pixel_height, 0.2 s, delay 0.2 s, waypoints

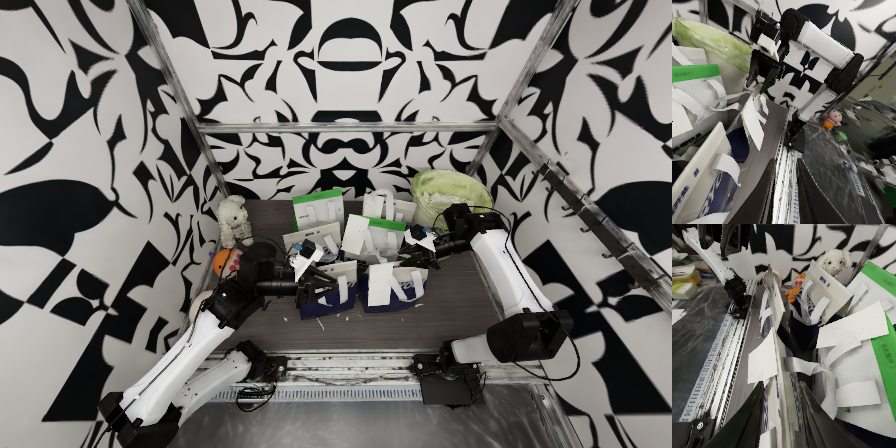R 205 603 362, -84 54 -1, -1 0 100, 36. L -2 550 251, 97 23 8, 18 -43 -89, 23. Camera 893, 1 78 63, 100 -1 0

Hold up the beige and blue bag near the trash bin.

R402261268499497494501 L332285343501499500499
